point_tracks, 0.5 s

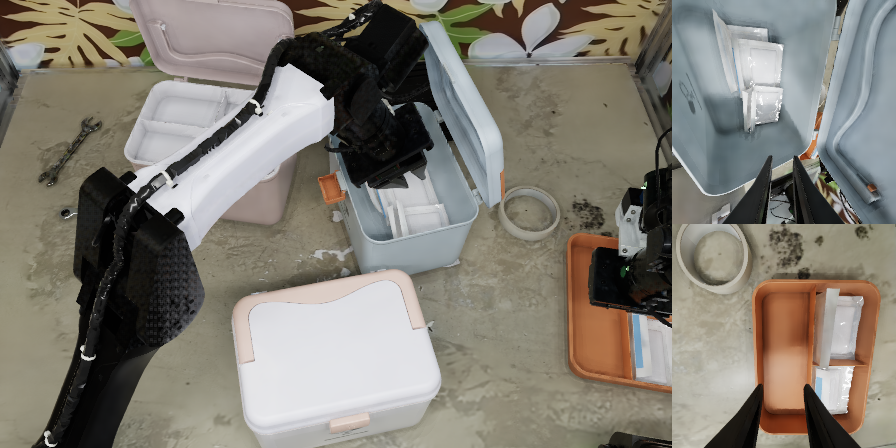R 354 89 793, 5 27 96, 98 16 -10, 43. L 94 -60 774, 47 38 80, 85 -45 -28, 23. Camera 789, 0 -54 -84
0: (651.8, 274.7, 0.678)
1: (585.8, 288.8, 0.796)
2: (636.1, 297.0, 0.790)
10: (370.3, 128.4, 0.678)
11: (425.9, 168.1, 0.768)
12: (396.1, 184.2, 0.780)

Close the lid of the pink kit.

0: (651.8, 274.6, 0.678)
1: (585.7, 288.7, 0.796)
2: (636.2, 296.8, 0.790)
10: (321.7, 122.4, 0.601)
11: (377.6, 165.1, 0.701)
12: (344.0, 181.5, 0.709)
